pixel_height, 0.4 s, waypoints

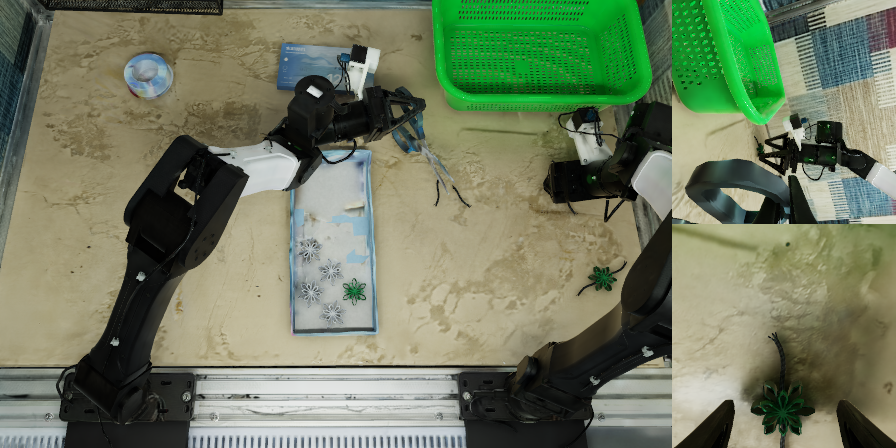R 424 846 358, -6 94 33, 99 1 15, 71. L 140 743 446, 96 3 26, 10 -97 -24, 8. Camera 870, 1 95 31, 100 -1 0

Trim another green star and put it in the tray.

R567186016500500500490 L415106125500500500492
